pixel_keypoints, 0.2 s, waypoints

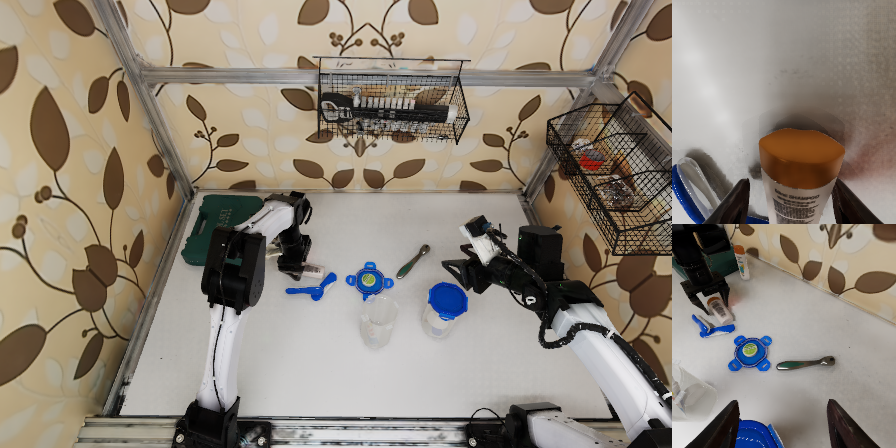R 264 72 793, -54 -18 82, 77 -49 40, 61. L -103 124 1023, 10 68 73, 19 -73 65, 60. Camera 885, 0 -64 -77

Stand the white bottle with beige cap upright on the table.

R670574500609563502630536498 L457526507468548509460585504
